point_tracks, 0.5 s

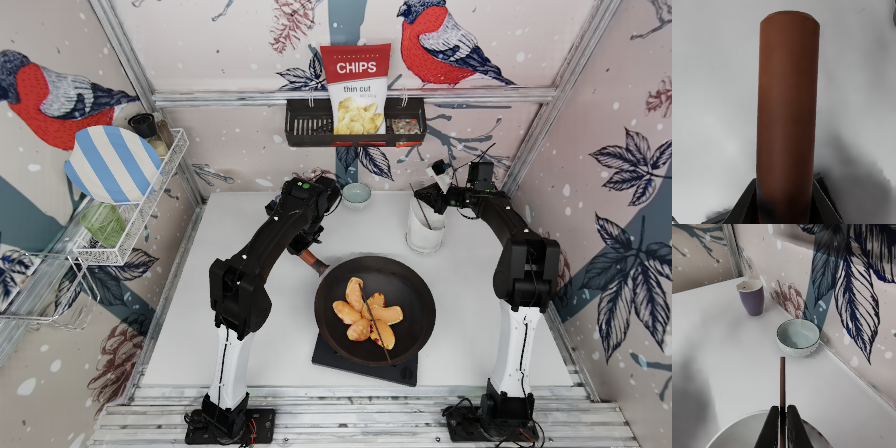R 255 -92 981, -80 -13 58, 52 -63 58, 5. L -108 61 866, -28 45 85, 60 -61 52, 31. Camera 884, -1 -64 -77
0: (458.8, 197.1, 0.911)
1: (417.3, 196.3, 0.974)
2: (420.2, 191.8, 0.988)
10: (305.1, 226.7, 0.764)
11: (302.5, 240.4, 0.879)
12: (290.0, 252.5, 0.853)

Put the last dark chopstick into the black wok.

0: (459.1, 194.3, 0.898)
1: (417.2, 192.7, 0.961)
2: (419.7, 188.8, 0.972)
10: (305.1, 226.8, 0.765)
11: (301.7, 241.3, 0.878)
12: (290.8, 251.8, 0.854)
